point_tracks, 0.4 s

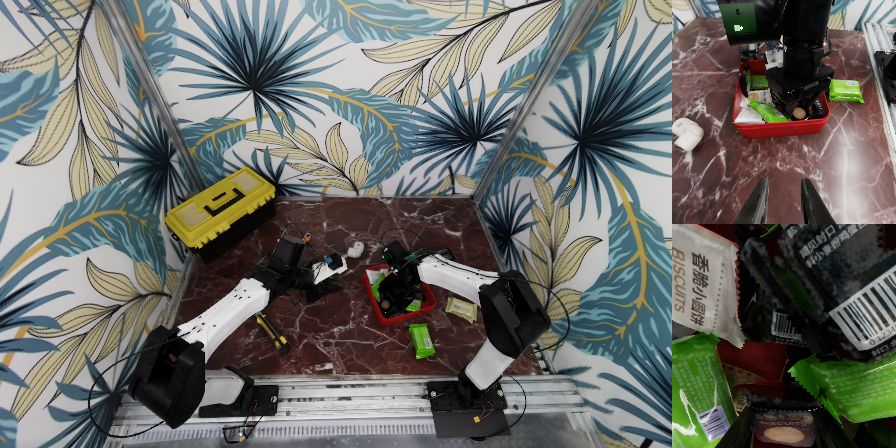R 166 249 903, -22 64 74, 68 64 -36, 41. L 5 168 790, 82 24 53, 18 76 -62, 22. Camera 895, 2 -62 -78
0: (403.0, 284.3, 0.814)
1: (381.2, 295.4, 0.914)
2: (395.4, 309.6, 0.892)
10: (299.5, 278.5, 0.726)
11: (339.1, 291.2, 0.776)
12: (336.3, 277.7, 0.803)

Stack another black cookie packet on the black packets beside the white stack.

0: (403.4, 284.1, 0.812)
1: (382.1, 295.8, 0.911)
2: (395.2, 308.9, 0.891)
10: (299.5, 278.4, 0.727)
11: (339.1, 291.3, 0.777)
12: (336.3, 277.7, 0.803)
